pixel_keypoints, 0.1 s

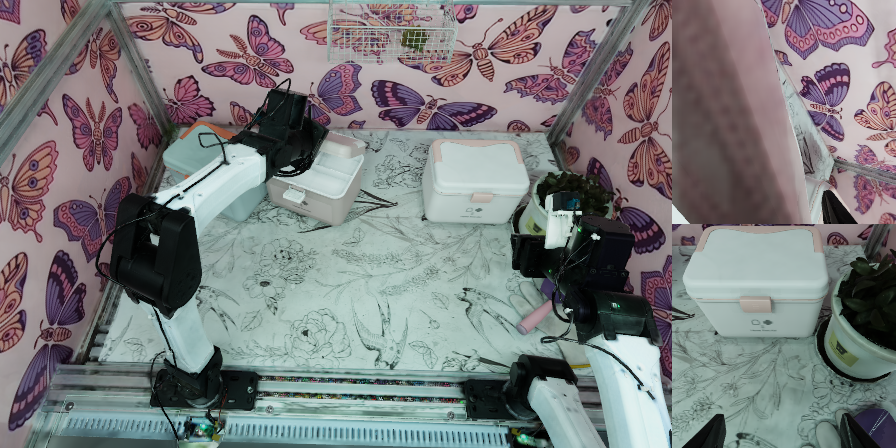R 368 29 739, 3 -36 93, 100 2 -2, 70. L -42 -185 871, 34 -28 90, 46 -79 -41, 45. Camera 842, -1 -56 -83

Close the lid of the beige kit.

R729569500672523500721524500 L450401490482354470472388481
